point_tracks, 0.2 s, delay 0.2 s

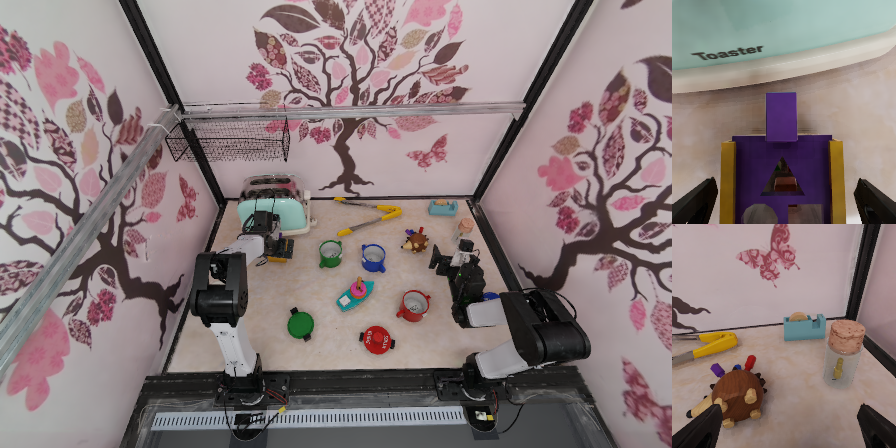R 380 88 902, 12 -66 75, 99 12 -5, 95. L -219 93 1009, 6 18 98, 99 8 -8, 94. Camera 879, -1 -65 -76
0: (458.0, 279.6, 0.812)
1: (432.7, 248.3, 0.905)
2: (467.7, 252.6, 0.899)
10: (267.1, 245.7, 0.891)
11: (292.3, 250.4, 1.004)
12: (262.3, 247.8, 1.013)

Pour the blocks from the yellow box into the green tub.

10: (267.7, 247.4, 0.893)
11: (292.5, 251.8, 1.007)
12: (262.4, 249.6, 1.015)
